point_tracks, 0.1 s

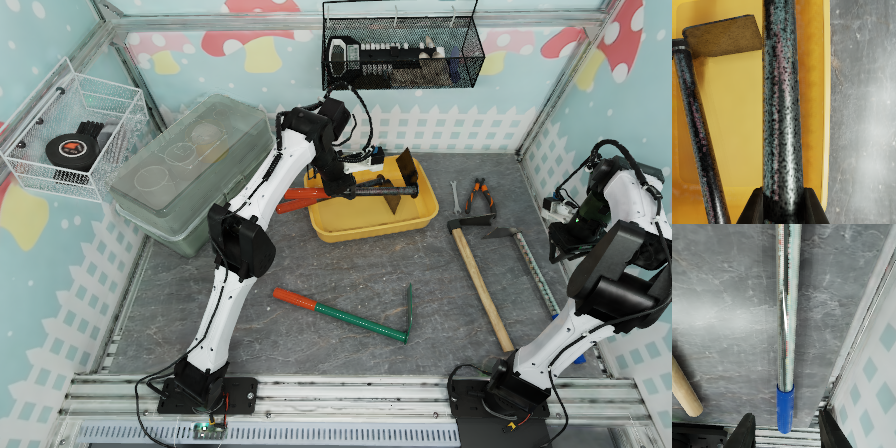R 514 74 800, 2 66 75, 99 -11 7, 34. L 31 -78 849, 41 45 79, 21 80 -57, 22. Camera 829, 0 -57 -82
0: (588.9, 221.2, 0.710)
1: (550.5, 257.9, 0.798)
2: (573.1, 255.2, 0.802)
10: (327.2, 162.4, 0.754)
11: (350.7, 198.2, 0.838)
12: (346.8, 185.4, 0.861)

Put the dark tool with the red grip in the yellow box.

0: (588.9, 221.3, 0.710)
1: (550.3, 258.1, 0.798)
2: (573.2, 255.3, 0.801)
10: (329.2, 166.5, 0.768)
11: (351.6, 197.3, 0.858)
12: (349.6, 191.1, 0.869)
